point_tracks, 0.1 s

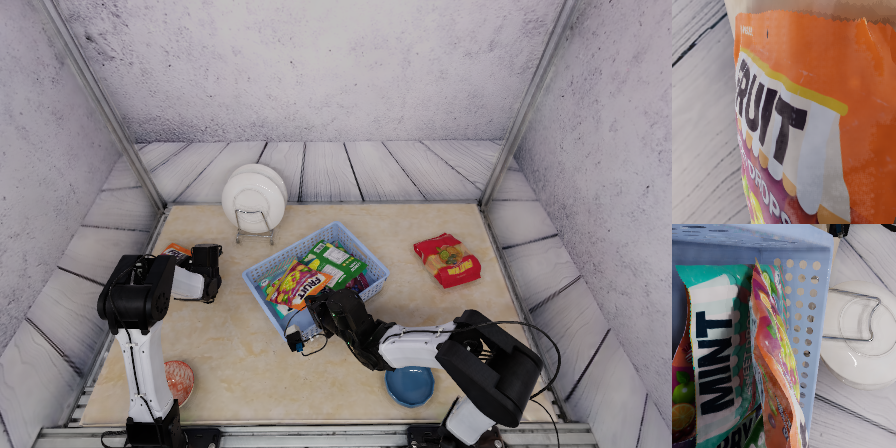R -64 191 857, -62 -23 75, -29 -82 -49, 6. L -479 141 1035, -78 -8 62, 34 78 52, 46. Camera 893, -1 -66 -75
0: (340.9, 321.9, 0.767)
1: (312.1, 304.4, 0.863)
2: (308.7, 296.9, 0.850)
10: (197.6, 277.9, 0.960)
11: (182.7, 278.4, 1.052)
12: (170.0, 262.9, 1.018)

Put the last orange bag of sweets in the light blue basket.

0: (340.4, 324.2, 0.771)
1: (312.3, 305.7, 0.867)
2: (309.6, 300.0, 0.858)
10: (197.3, 277.8, 0.970)
11: (183.0, 278.7, 1.062)
12: (170.5, 262.9, 1.029)
